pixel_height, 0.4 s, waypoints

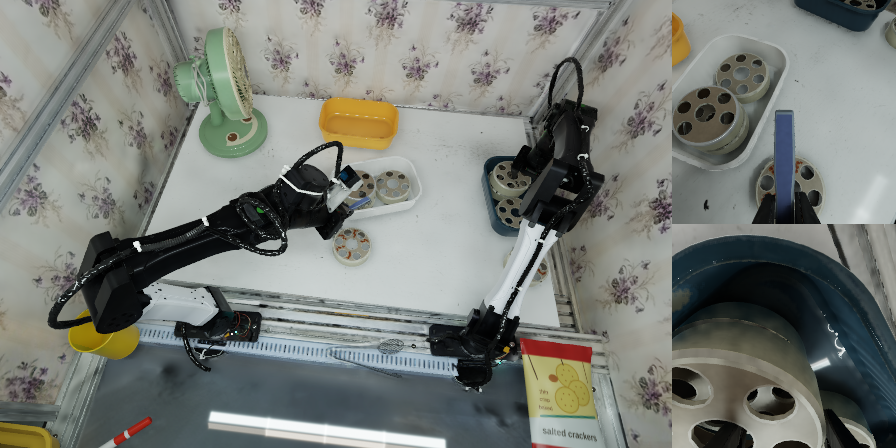R 521 828 600, 0 100 0, 81 0 -59, 42. L 25 694 423, 65 63 43, 55 0 -83, 10. Camera 894, 0 87 49, 100 0 0

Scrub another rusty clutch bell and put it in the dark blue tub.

R522182059499500499515 L347210200500501500490
